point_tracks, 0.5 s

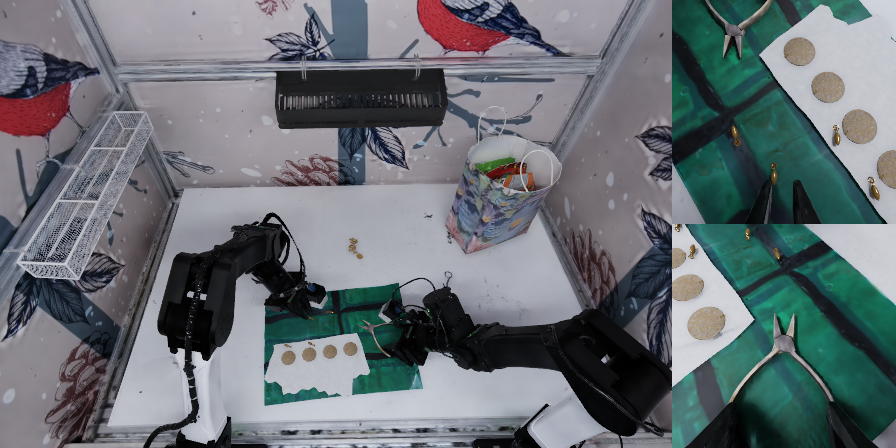R 134 265 906, -63 20 75, 46 -68 57, 64. L -73 210 923, 52 72 45, -46 69 -57, 16. Camera 886, -1 -64 -77
0: (435.3, 338.0, 0.816)
1: (386.1, 352.6, 0.882)
2: (399.7, 322.3, 0.930)
10: (275.5, 278.8, 0.868)
11: (301.5, 318.2, 0.912)
12: (309.2, 305.8, 0.933)

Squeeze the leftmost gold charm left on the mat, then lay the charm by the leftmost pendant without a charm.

0: (435.3, 338.0, 0.816)
1: (386.0, 352.8, 0.882)
2: (399.7, 322.1, 0.930)
10: (274.9, 275.2, 0.873)
11: (300.4, 314.8, 0.917)
12: (308.2, 302.4, 0.938)
